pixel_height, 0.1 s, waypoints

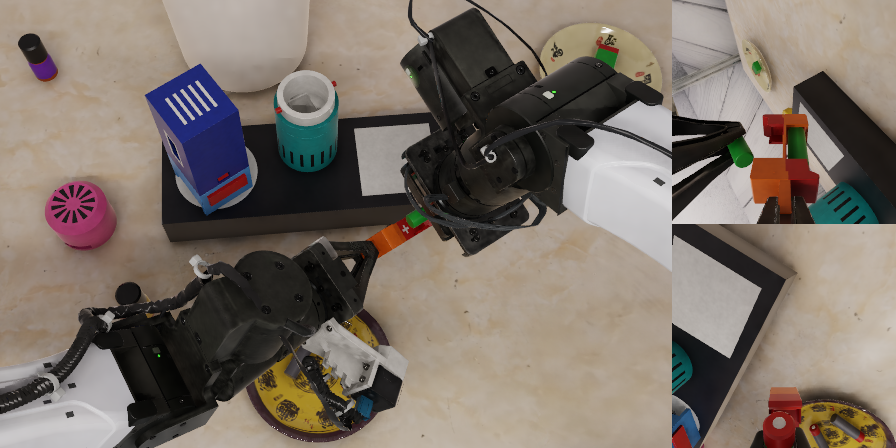R 103 597 291, -16 96 24, 53 29 -80, 13. L 34 605 244, 63 43 65, -53 85 -5, 5. Camera 745, 2 91 42, 100 -2 0

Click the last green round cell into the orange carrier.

R425219133498501501487 L361256140500500500495
